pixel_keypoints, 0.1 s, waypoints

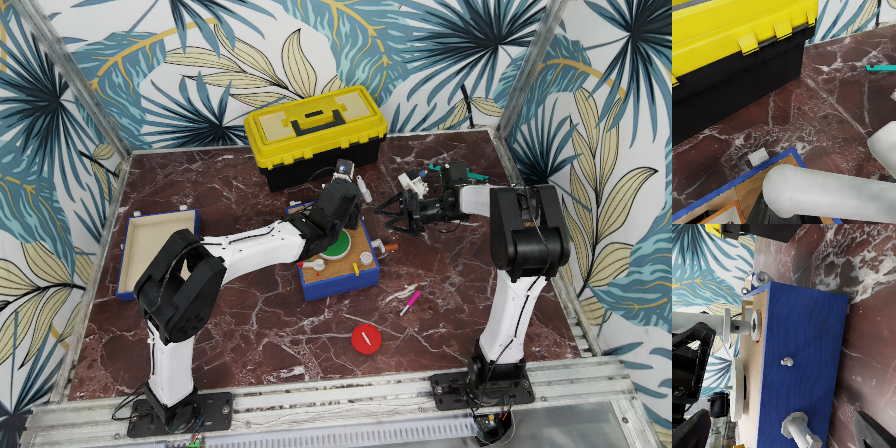R 119 -15 951, -94 13 33, 35 35 87, 94. L 20 -60 923, 23 -41 88, 97 22 -15, 19. Camera 882, -1 -55 -84

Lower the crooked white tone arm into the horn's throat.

R599480500542476497554503504 L496493503512464503504461501
